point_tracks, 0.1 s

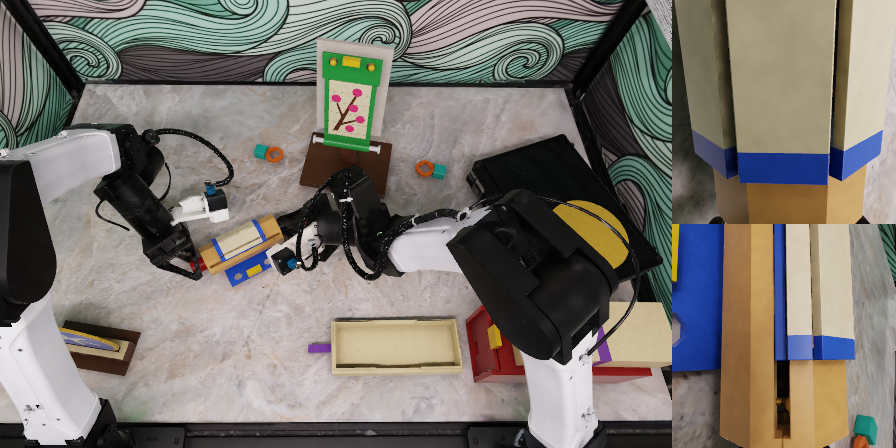R -90 3 755, -81 -2 59, -30 -84 -45, 24. L -245 70 717, 42 72 56, 42 39 -82, 57. Camera 708, 1 -47 -88
0: (340.5, 227.8, 0.685)
1: (290.3, 235.9, 0.765)
2: (281.7, 215.4, 0.745)
10: (145.6, 213.4, 0.650)
11: (196.0, 276.0, 0.685)
12: (189.5, 254.8, 0.748)

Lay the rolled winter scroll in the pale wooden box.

0: (340.5, 227.7, 0.684)
1: (288.0, 230.3, 0.759)
2: (284.0, 221.0, 0.750)
10: (150.2, 215.2, 0.655)
11: (201.3, 276.3, 0.692)
12: (194.3, 254.4, 0.756)
